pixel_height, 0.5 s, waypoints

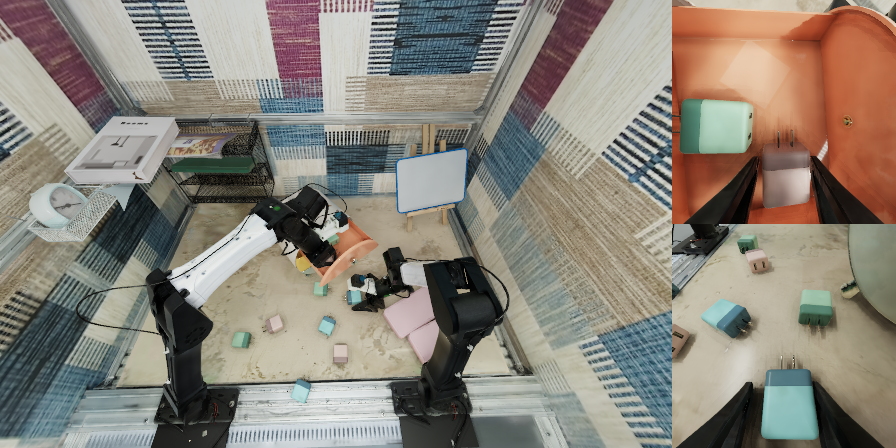R 53 783 313, -81 57 -9, -7 5 100, 61. L -31 603 369, 44 89 11, 54 -17 -82, 51. Camera 800, -1 78 63, 100 1 0

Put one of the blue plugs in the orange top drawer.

R356297019502500498468 L307249262500500501499
